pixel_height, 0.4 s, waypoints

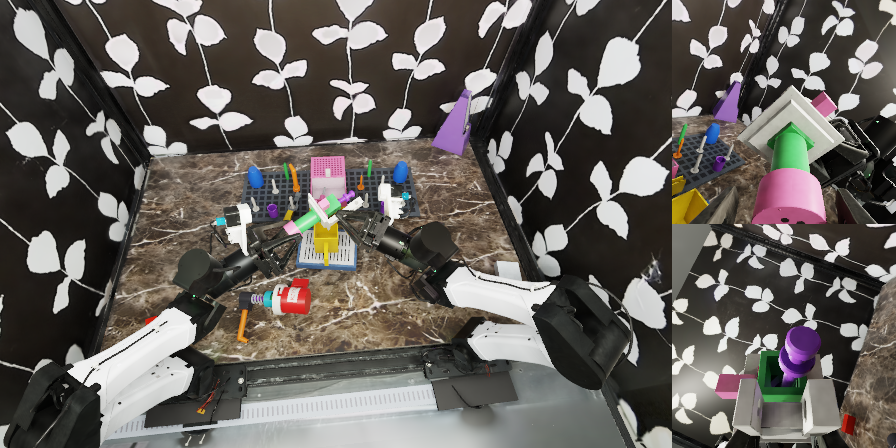R 4 591 404, -89 -21 41, -5 93 36, 31. L -99 598 374, 82 -16 55, 43 -45 -78, 60. Camera 880, -1 84 55, 100 1 0

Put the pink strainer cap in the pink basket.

R342218288500500500469 L290232281500500500457
